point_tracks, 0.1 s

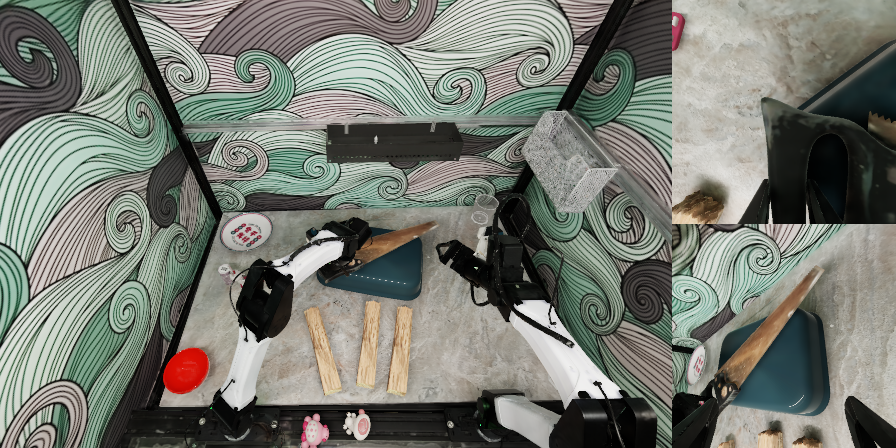R 312 87 831, -25 -23 94, 78 52 34, 93. L -32 136 960, -29 36 89, 76 -48 44, 28. Camera 897, -3 -67 -74
0: (483.2, 273.2, 0.719)
1: (437.8, 245.8, 0.812)
2: (465.5, 266.4, 0.851)
10: (337.1, 257.8, 0.854)
11: (331.7, 263.8, 0.971)
12: (319.7, 272.2, 0.949)

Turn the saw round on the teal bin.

0: (483.2, 273.2, 0.719)
1: (437.8, 245.8, 0.812)
2: (465.5, 266.3, 0.850)
10: (337.3, 257.7, 0.852)
11: (328.5, 266.2, 0.963)
12: (323.5, 269.6, 0.954)
